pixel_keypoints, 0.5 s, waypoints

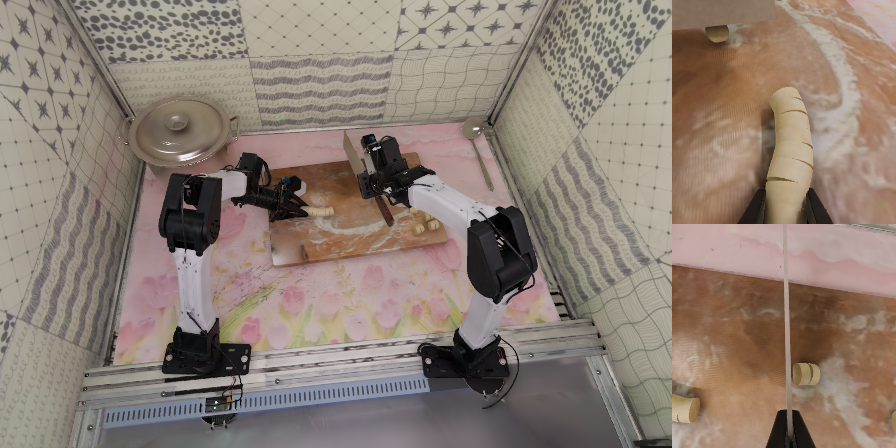R 87 -117 1015, -24 -15 96, 94 -29 19, 3. L -92 -40 1078, 87 26 42, -1 86 -51, 23. Camera 944, 2 -51 -86

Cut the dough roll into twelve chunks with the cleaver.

R569434533543438527548434527 L428461500467487502468472498
